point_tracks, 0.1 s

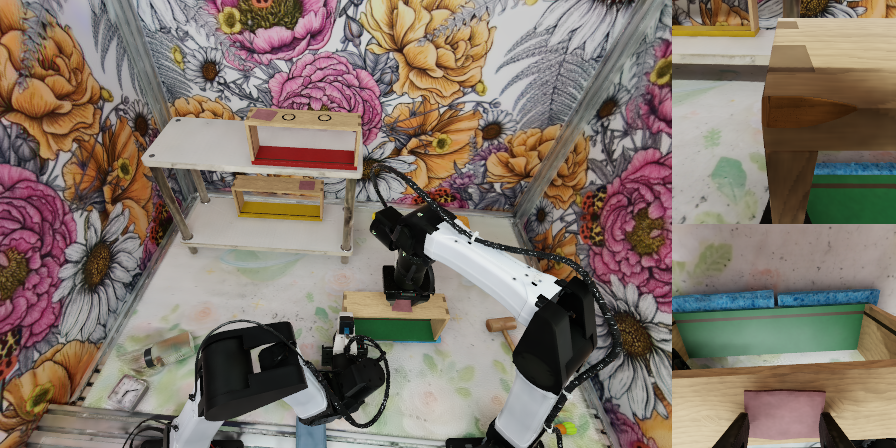R 148 172 731, 1 70 72, 100 2 -4, 43. L 18 246 793, 0 -58 82, 100 3 3, 7. Camera 790, 4 -69 -72
0: (410.4, 268.8, 0.645)
1: (388.0, 300.6, 0.732)
2: (416.7, 301.5, 0.730)
10: (344.6, 372.5, 0.695)
11: (348.9, 325.7, 0.793)
12: (337.8, 325.4, 0.793)

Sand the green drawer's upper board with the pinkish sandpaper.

0: (405.7, 272.7, 0.652)
1: (391.8, 306.9, 0.735)
2: (415.4, 306.1, 0.731)
10: (339.9, 377.6, 0.707)
11: (342.8, 333.2, 0.811)
12: (334.9, 332.1, 0.808)
